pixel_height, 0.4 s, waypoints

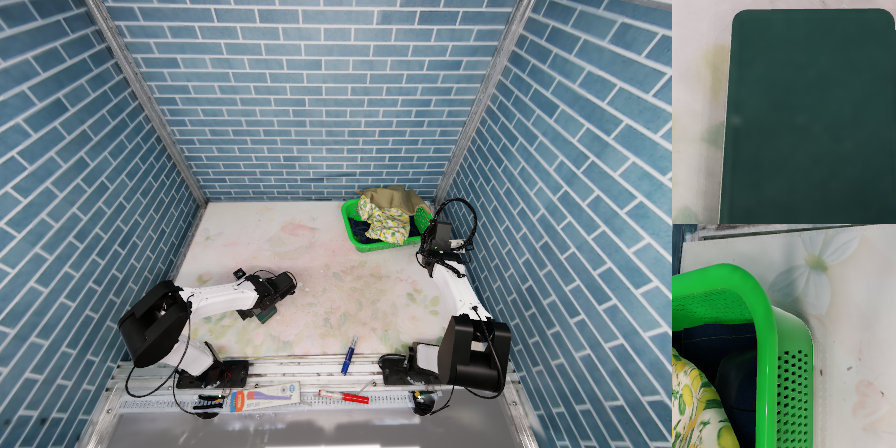R 343 703 506, 33 65 68, 16 67 -72, 55. L -281 830 366, -47 77 43, 70 3 71, 93. Camera 879, 1 76 65, 100 -1 0

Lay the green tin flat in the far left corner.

R432244176500500500499 L254297023501502498501
